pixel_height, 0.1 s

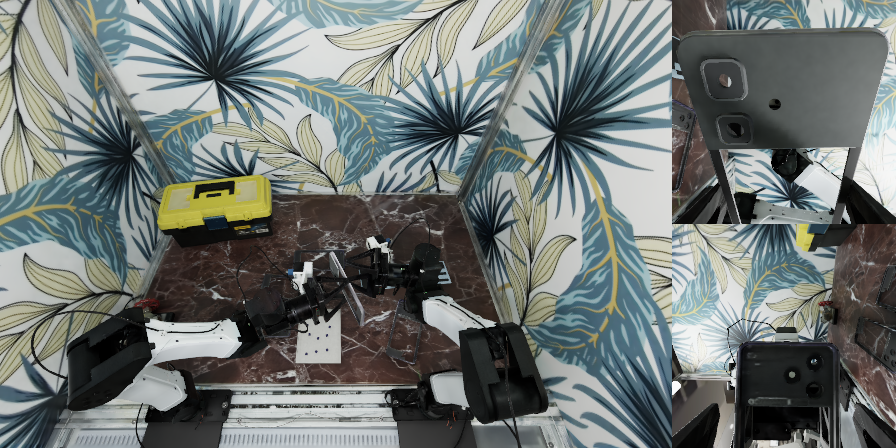R 36 650 367, -100 1 8, 0 100 -1, 93. L 19 651 316, 91 0 41, -1 -100 1, 82. Camera 878, 0 78 62, 100 0 0

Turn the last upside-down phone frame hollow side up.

R349272228498500500501 L343291226500500501489
